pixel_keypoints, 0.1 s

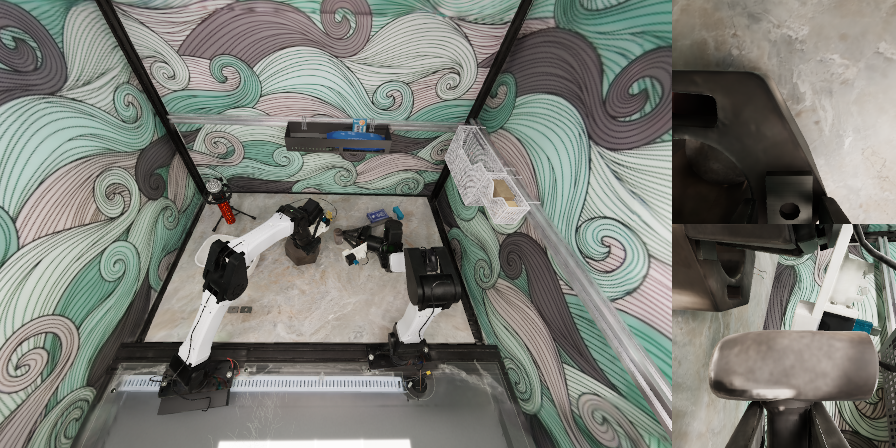R 37 41 906, -87 -25 42, -11 -73 -67, 20. L -99 96 949, 13 49 86, 72 55 -42, 34. Camera 882, 3 -63 -77

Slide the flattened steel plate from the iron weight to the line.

R540530500510519492510514507 L467517503479542505472533500
